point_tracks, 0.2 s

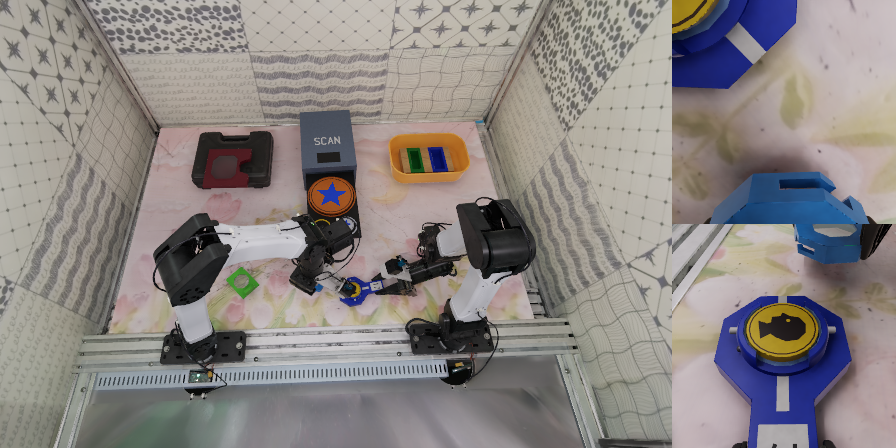R 115 166 972, -88 37 28, -21 -85 48, 30. L -60 148 953, -1 50 87, -51 74 -43, 62. Camera 941, 0 -49 -87
0: (421.3, 270.6, 0.938)
1: (381.3, 294.4, 0.960)
2: (376.4, 277.0, 0.984)
10: (311.2, 261.7, 0.849)
11: (304.8, 293.0, 0.936)
12: (321.5, 267.8, 0.971)

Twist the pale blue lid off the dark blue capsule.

0: (421.3, 270.7, 0.938)
1: (380.8, 292.7, 0.962)
2: (376.9, 278.8, 0.981)
10: (310.8, 261.5, 0.855)
11: (306.2, 290.4, 0.945)
12: (321.0, 268.5, 0.975)
